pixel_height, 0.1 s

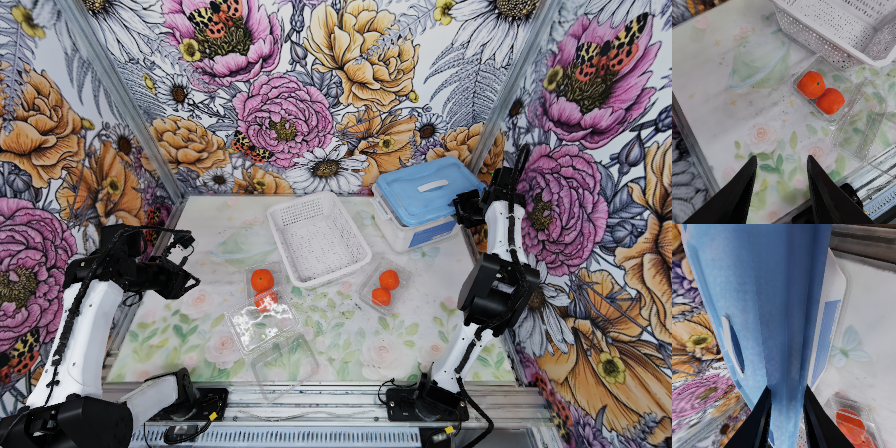R 369 656 613, -22 73 65, 27 68 -68, 30. L -373 658 371, 27 85 45, 86 0 -51, 52. Camera 867, 1 76 64, 100 -1 0

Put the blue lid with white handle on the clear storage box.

R450210207500497504470 L188278209
